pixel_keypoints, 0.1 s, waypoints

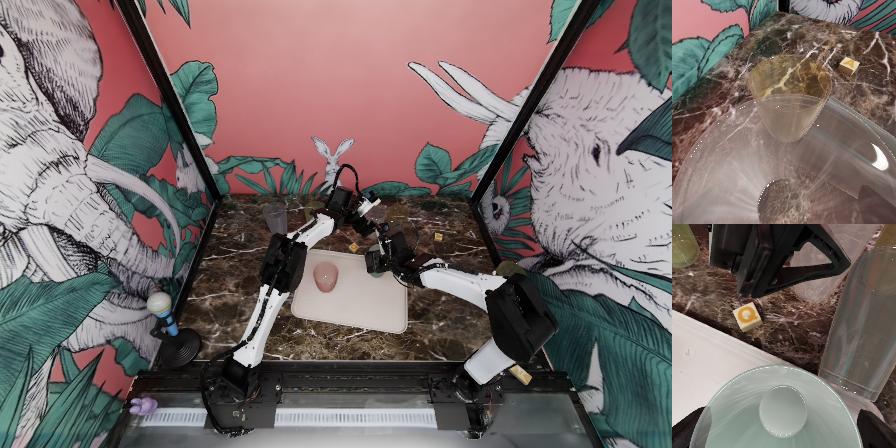R 150 107 922, -19 -4 98, 97 -18 17, 89. L 137 -18 1035, 79 6 61, 40 69 -59, 89. Camera 882, 1 -63 -77

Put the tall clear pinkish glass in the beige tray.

R558561508528557507561546508 L515487497546507495531475501
